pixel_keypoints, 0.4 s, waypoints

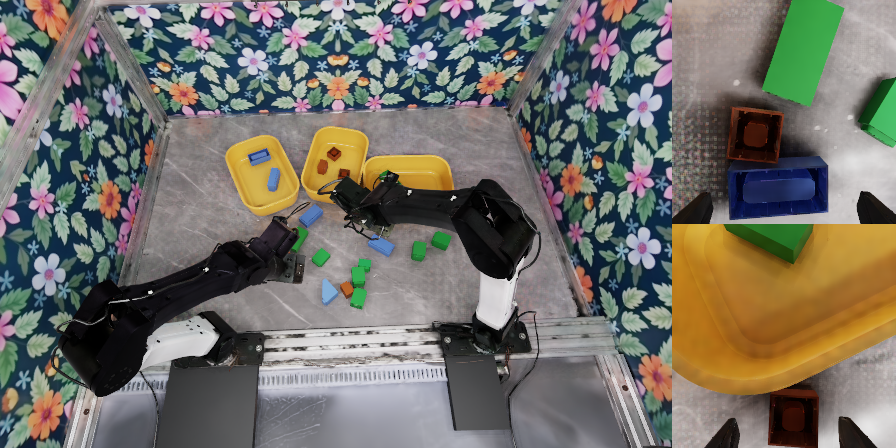R 110 -18 970, 19 -2 98, 90 41 -16, 56. L -131 105 910, 14 11 98, 98 9 -16, 83. Camera 896, -1 -48 -88

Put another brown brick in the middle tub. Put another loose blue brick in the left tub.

R535496532528488530556506523 L436560523470570522427562517
